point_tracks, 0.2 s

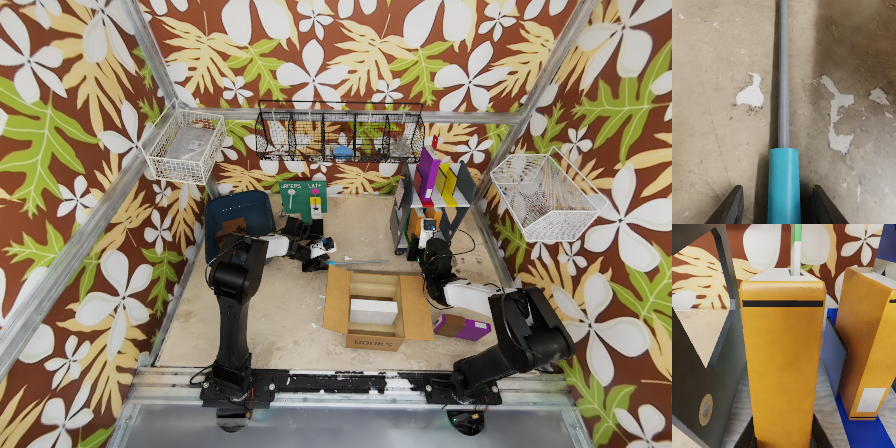R 273 43 921, -1 -54 84, 100 0 1, 25. L -34 141 1003, 74 37 56, 9 78 -62, 40. Camera 880, 1 -63 -77
0: (427.9, 260.2, 0.820)
1: (410.7, 236.9, 0.921)
2: (424.0, 236.9, 0.921)
10: (299.9, 252.5, 0.936)
11: (327.2, 269.9, 0.985)
12: (326.2, 255.7, 1.022)

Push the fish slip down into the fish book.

0: (426.1, 253.6, 0.834)
1: (413.1, 231.0, 0.934)
2: (418.9, 231.0, 0.934)
10: (299.9, 252.5, 0.936)
11: (327.2, 269.7, 0.985)
12: (326.2, 255.8, 1.022)
